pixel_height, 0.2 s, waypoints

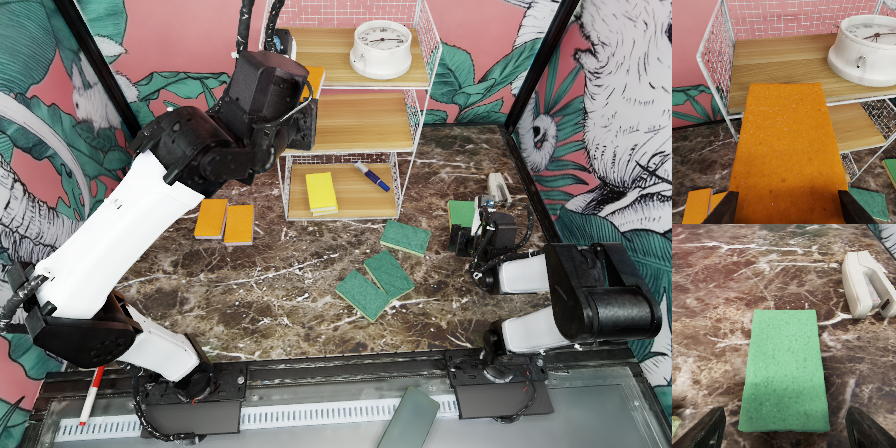R 333 786 525, 6 55 83, 100 0 -7, 78. L -68 389 486, 14 40 90, 99 1 -15, 54. Camera 838, 0 82 57, 100 0 0

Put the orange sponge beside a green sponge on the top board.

R469230044502500500507 L299094447501502499460
